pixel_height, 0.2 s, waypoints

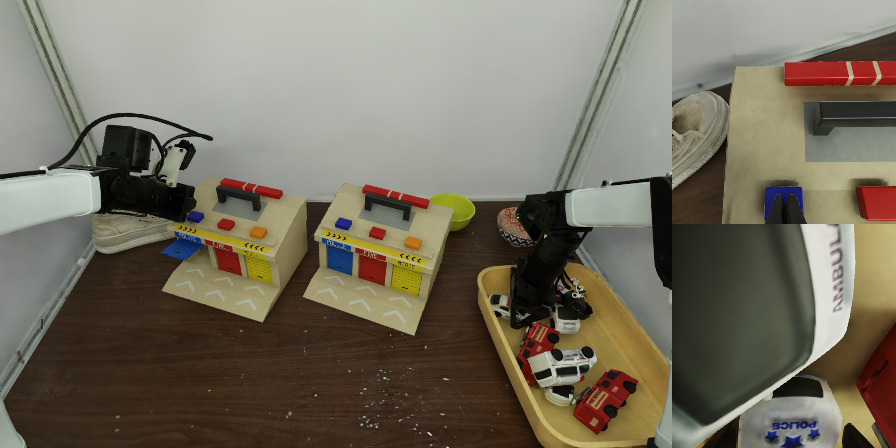R 349 650 543, -16 99 -5, -32 -10 -94, 58. L -282 496 681, 27 64 71, 93 0 -36, 0. Camera 669, 0 63 78, 100 0 0

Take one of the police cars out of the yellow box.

R519311021500497496501 L190203173500500500500
